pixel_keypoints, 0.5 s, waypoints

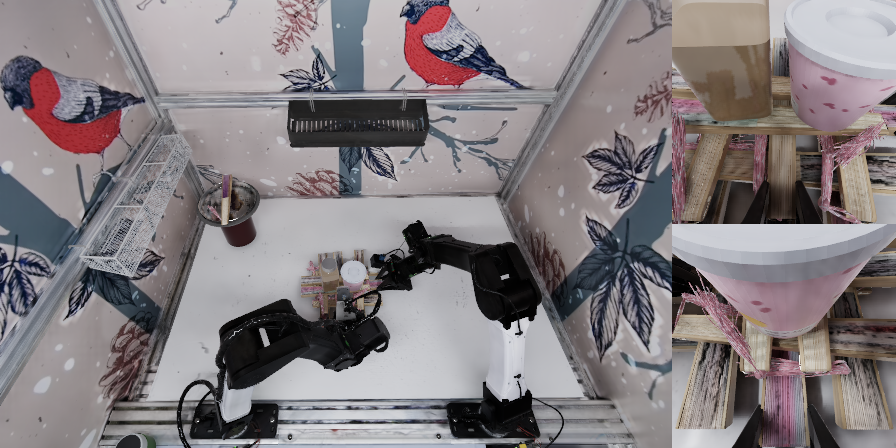R 136 184 975, -68 51 52, -5 -75 66, 31. L 23 246 917, -6 -34 94, 99 -11 3, 19. Camera 895, -1 -63 -77

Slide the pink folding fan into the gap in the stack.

R573563498543597502541580496 L512668500513625500502627500
